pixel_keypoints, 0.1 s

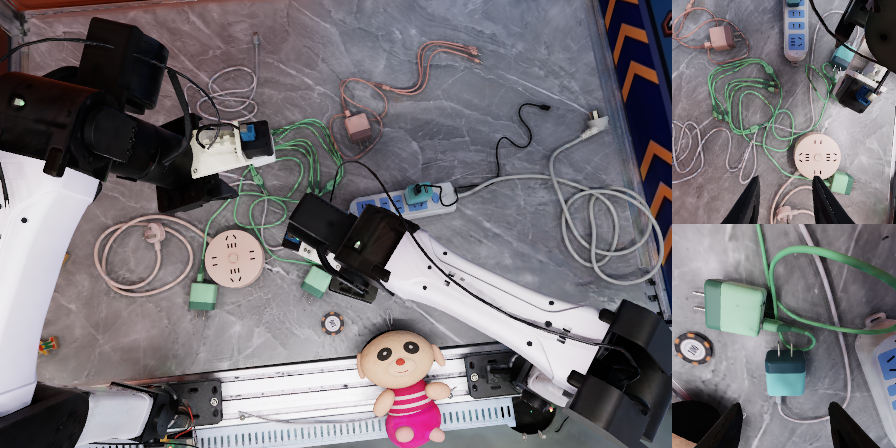R 35 67 686, -2 18 98, 30 -94 18, 60. L -141 -58 556, 41 11 91, 17 97 -20, 38. Camera 768, 0 -18 -98

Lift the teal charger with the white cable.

R528551509516599508530528507 L320397505395467503389400505
